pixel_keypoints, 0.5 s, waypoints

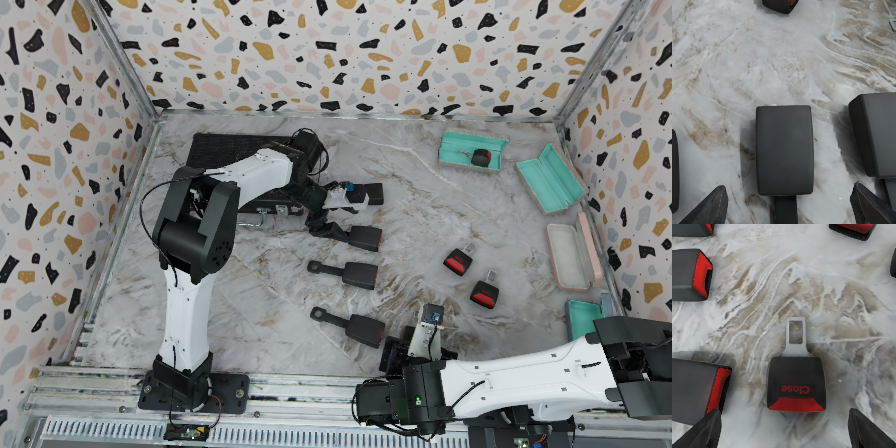R 148 228 744, 10 -19 98, 97 21 -6, 75. L 29 0 882, 71 52 47, -27 82 -51, 74. Camera 823, 0 -51 -86

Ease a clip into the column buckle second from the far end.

R586735502555669503608687497 L473455500507529498518473502
